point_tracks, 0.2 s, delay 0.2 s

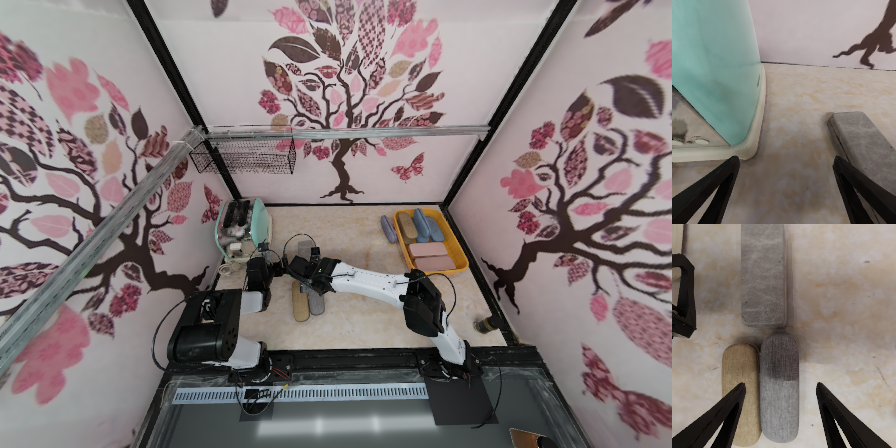R -76 217 749, -15 27 95, 98 -5 17, 75. L -263 144 834, -3 -41 91, 100 -7 0, 94. Camera 801, -1 -64 -77
0: (318.3, 281.1, 0.635)
1: (303.5, 282.2, 0.741)
2: (328.4, 279.7, 0.757)
10: (265.6, 276.5, 0.724)
11: (287.3, 257.0, 0.834)
12: (260.4, 259.0, 0.834)

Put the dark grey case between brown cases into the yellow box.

0: (318.9, 268.8, 0.694)
1: (303.9, 271.7, 0.797)
2: (327.2, 269.5, 0.817)
10: (265.5, 276.4, 0.724)
11: (287.2, 256.9, 0.834)
12: (260.4, 258.9, 0.833)
